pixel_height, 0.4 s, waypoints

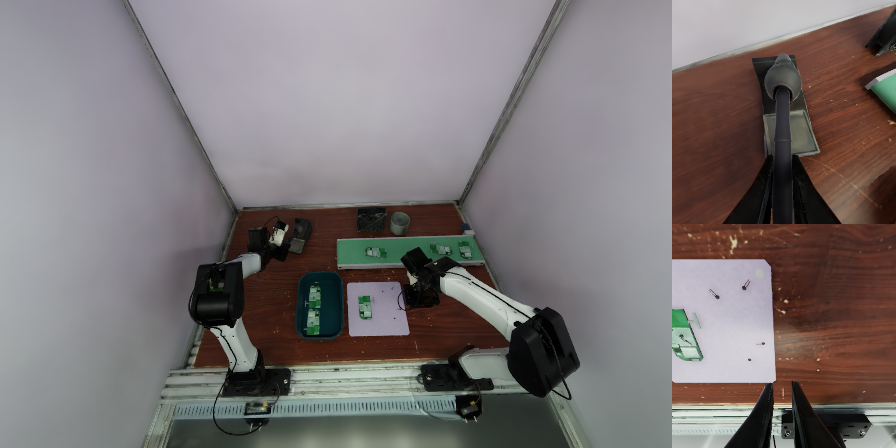R 239 811 316, -1 100 4, 100 1 2, 16. L -238 828 577, 31 65 69, 91 1 -41, 16. Camera 898, -3 77 64, 100 3 0

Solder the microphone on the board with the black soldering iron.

R415304087500500500501 L269260116494502504484
